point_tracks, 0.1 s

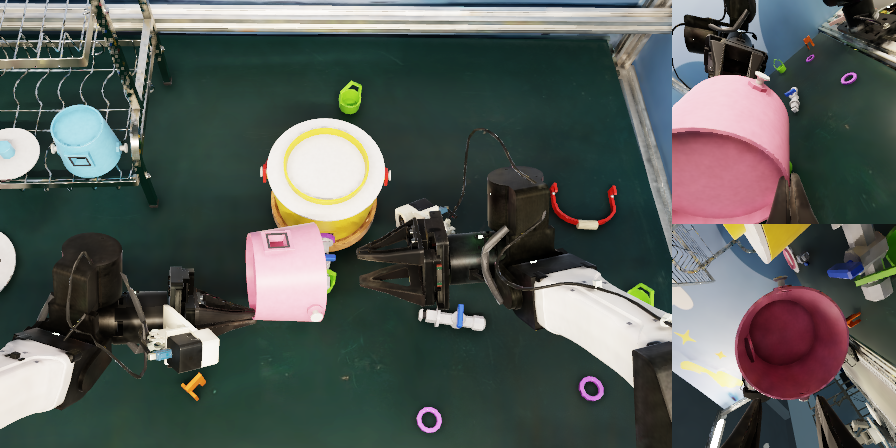R 40 51 749, -99 10 5, 11 82 56, 40. L -109 110 760, 96 3 27, -9 97 23, 3. Camera 866, 5 -43 -90
0: (472.3, 257.3, 0.743)
1: (367.8, 246.5, 0.732)
2: (371.8, 286.4, 0.766)
10: (139.9, 316.6, 0.728)
11: (244.3, 324.5, 0.763)
12: (245.4, 306.8, 0.758)

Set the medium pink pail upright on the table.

0: (483.0, 247.9, 0.718)
1: (377.1, 238.9, 0.694)
2: (377.5, 275.2, 0.738)
10: (151.8, 316.8, 0.730)
11: (256.4, 324.9, 0.756)
12: (257.3, 309.7, 0.750)
